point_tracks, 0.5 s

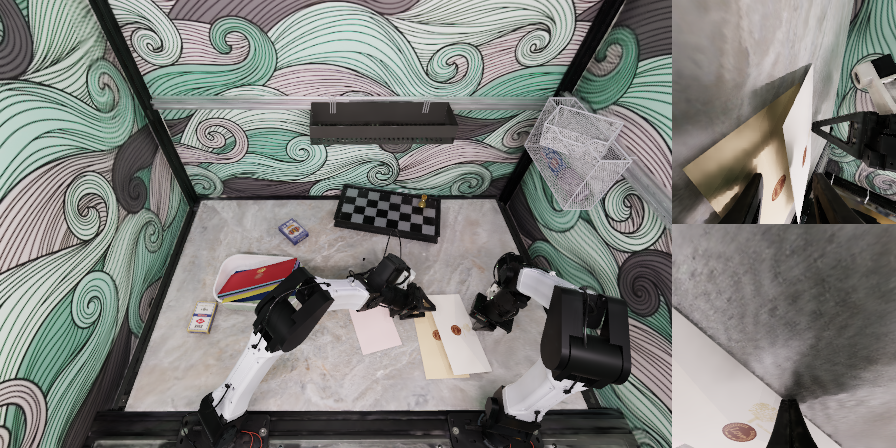R 383 278 905, -21 65 73, 84 50 -21, 0. L 249 238 917, 85 40 33, 51 -54 -67, 39. Camera 884, 0 -65 -76
0: (501.5, 305.3, 0.818)
1: (472.9, 324.1, 0.907)
2: (479.7, 328.2, 0.903)
10: (391.6, 295.8, 0.877)
11: (433.8, 306.2, 0.897)
12: (419.1, 313.9, 0.937)

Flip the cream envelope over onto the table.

0: (500.8, 306.7, 0.818)
1: (472.5, 325.9, 0.907)
2: (479.3, 330.0, 0.903)
10: (398.4, 293.5, 0.875)
11: (440.4, 304.1, 0.896)
12: (425.4, 311.9, 0.935)
